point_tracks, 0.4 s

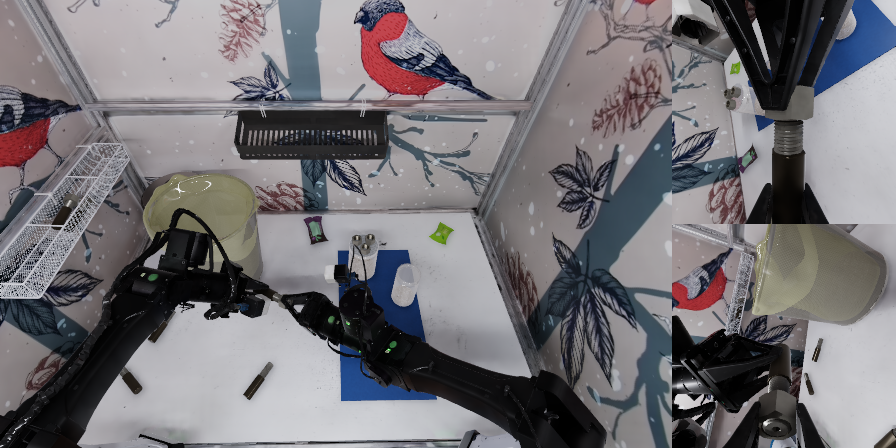R -94 161 705, -84 -25 48, 29 54 79, 26. L -160 144 734, 70 21 68, -28 96 0, 20. Camera 894, 0 -67 -75
0: (339.4, 325.4, 0.648)
1: (285.6, 298.3, 0.687)
2: (294.5, 306.3, 0.724)
10: (207.6, 286.6, 0.652)
11: (258.6, 300.2, 0.734)
12: (263.9, 282.2, 0.734)

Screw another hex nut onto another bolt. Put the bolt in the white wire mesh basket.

0: (339.0, 326.6, 0.646)
1: (282.5, 299.2, 0.677)
2: (294.8, 309.2, 0.727)
10: (207.6, 286.7, 0.654)
11: (259.8, 296.4, 0.735)
12: (262.5, 287.4, 0.736)
